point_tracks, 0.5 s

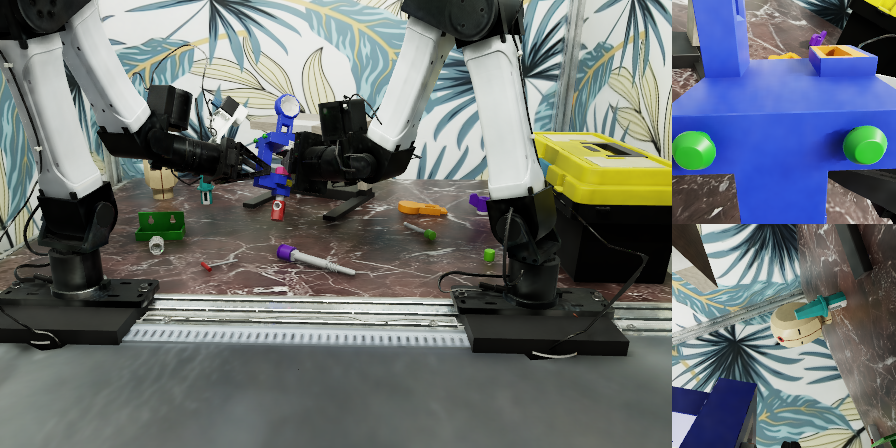R -90 -112 1000, -61 -9 79, -13 99 2, 0. L -135 -96 971, 85 14 51, 53 -7 -85, 26. Camera 354, 0 -95 -32
0: (325.9, 163.5, 0.905)
1: (288.3, 157.9, 1.000)
2: (286.9, 168.6, 1.000)
10: (195.6, 156.9, 0.909)
11: (266.3, 168.8, 0.952)
12: (255.8, 172.7, 0.991)

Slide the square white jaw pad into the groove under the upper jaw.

0: (327.2, 158.3, 0.874)
1: (297.3, 151.4, 0.977)
2: (295.9, 162.4, 0.979)
10: (198.2, 155.0, 0.905)
11: (267.5, 167.3, 0.951)
12: (263.5, 168.9, 0.968)
